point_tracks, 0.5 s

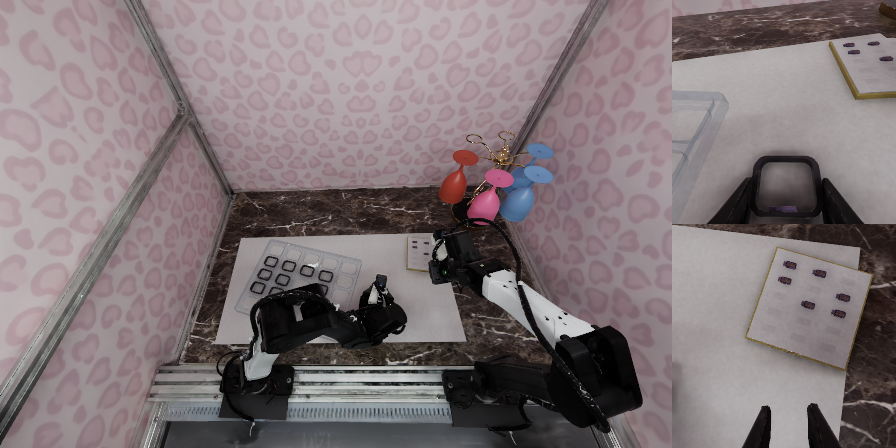R 308 139 860, -6 12 99, 99 -15 8, 26. L 137 216 903, 22 -43 88, 97 16 -17, 48. Camera 887, -5 -61 -79
0: (455.1, 270.8, 0.741)
1: (429.0, 270.3, 0.858)
2: (443.4, 267.9, 0.862)
10: (374.8, 317.6, 0.798)
11: (389.0, 293.0, 0.897)
12: (368.1, 288.8, 0.909)

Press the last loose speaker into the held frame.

0: (456.4, 270.2, 0.744)
1: (429.7, 266.6, 0.862)
2: (445.1, 263.7, 0.866)
10: (374.7, 319.6, 0.807)
11: (387.9, 294.8, 0.907)
12: (368.4, 290.9, 0.917)
